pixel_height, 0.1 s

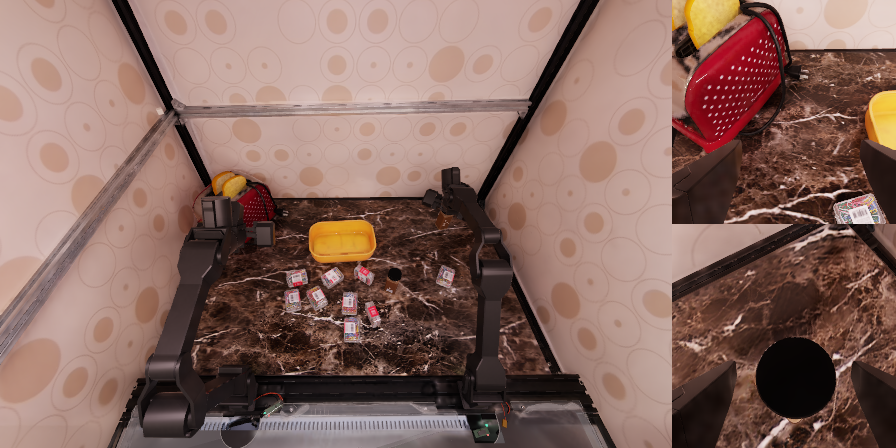R 420 769 717, 32 78 54, 86 0 -52, 63. L -250 586 477, -1 62 78, 100 2 0, 63. Camera 876, 0 77 64, 100 1 0

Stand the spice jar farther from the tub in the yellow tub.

R448209103500500500464 L245228290500500500500
